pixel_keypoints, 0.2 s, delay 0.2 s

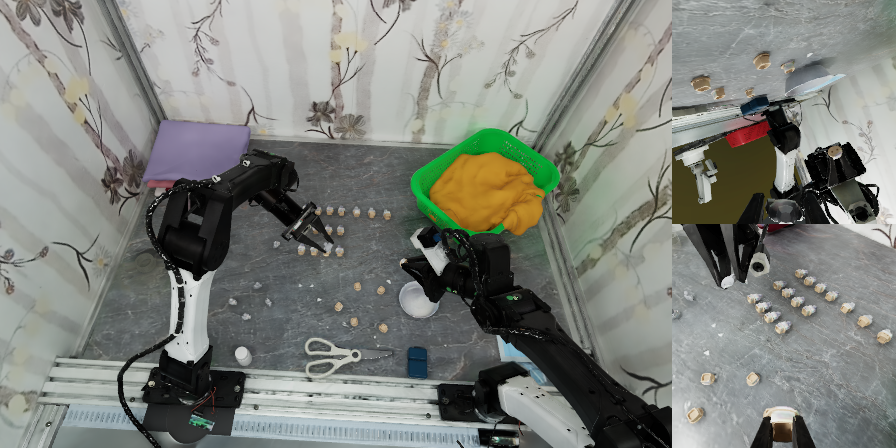R 157 88 823, -68 -17 71, 64 -60 47, 13. L -25 46 876, 74 66 14, 65 -76 11, 20. Camera 877, 2 -56 -83

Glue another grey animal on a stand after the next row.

R623578500564550469570537466 L471464452518510455509527448
